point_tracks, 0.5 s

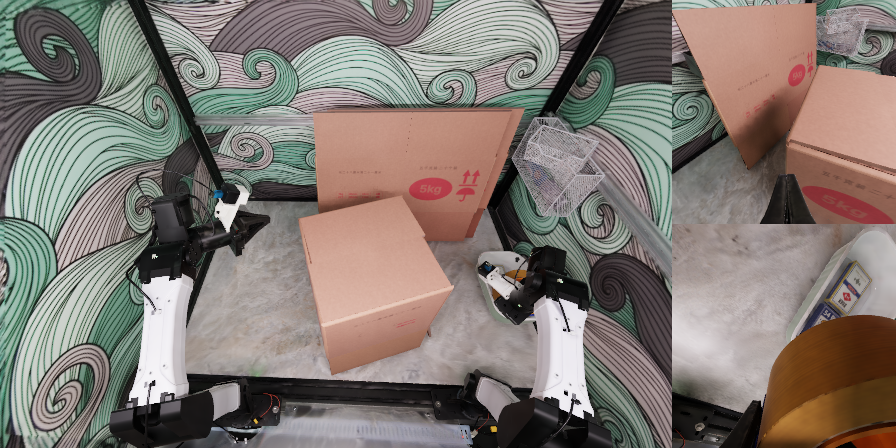R 449 211 753, 17 38 91, 79 -61 11, 34. L -164 -8 661, 79 -28 54, 58 62 -53, 0. Camera 911, -2 -64 -77
0: (527.8, 298.4, 0.643)
1: (500.1, 311.4, 0.750)
2: (515.1, 298.3, 0.756)
10: (210.8, 236.5, 0.596)
11: (266.5, 223.1, 0.656)
12: (262.6, 217.8, 0.666)

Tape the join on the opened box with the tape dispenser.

0: (524.7, 279.5, 0.632)
1: (500.8, 278.8, 0.749)
2: (508.0, 275.3, 0.747)
10: (210.8, 236.4, 0.596)
11: (266.5, 223.0, 0.655)
12: (262.6, 217.7, 0.666)
